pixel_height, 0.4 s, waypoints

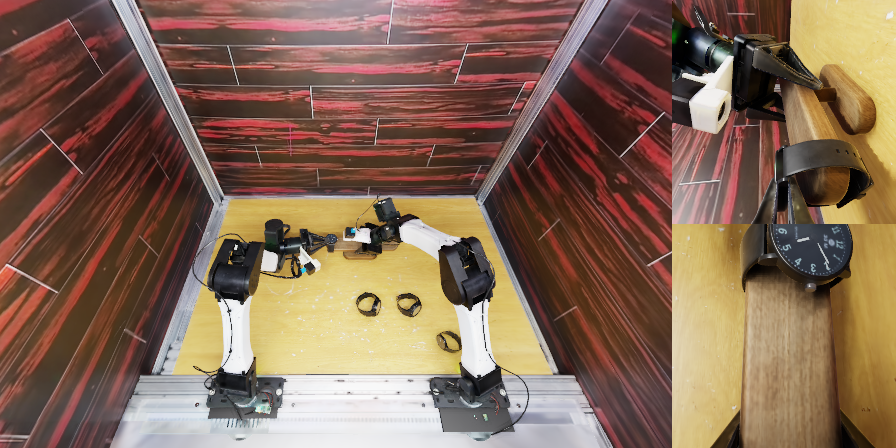R 75 824 558, -60 77 20, 1 -24 97, 49. L -39 786 548, 97 11 24, -11 99 -2, 9. Camera 889, 0 78 62, 100 0 0

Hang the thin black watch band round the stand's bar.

R358245065500500500485 L331241101501497500491
